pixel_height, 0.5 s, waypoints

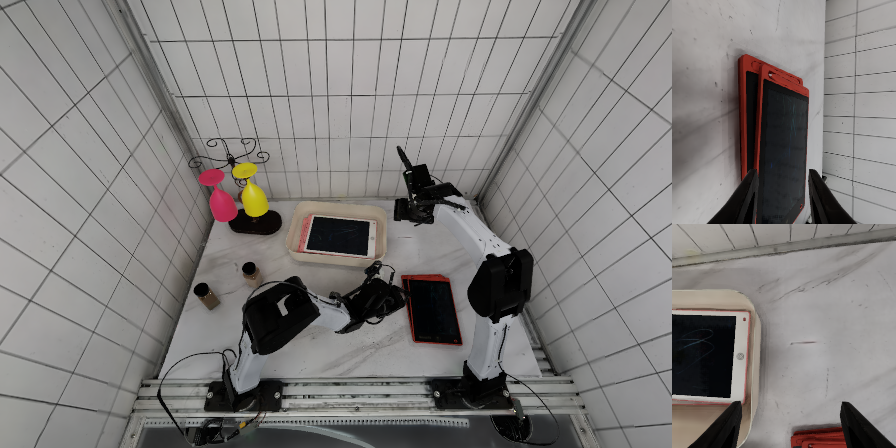R 234 693 602, 2 86 51, 99 4 -10, 70. L 203 821 376, 78 46 42, 50 -87 2, 34. Camera 892, -1 77 63, 100 1 0

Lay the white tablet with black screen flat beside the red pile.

R409215199500500500501 L383275110503501525501
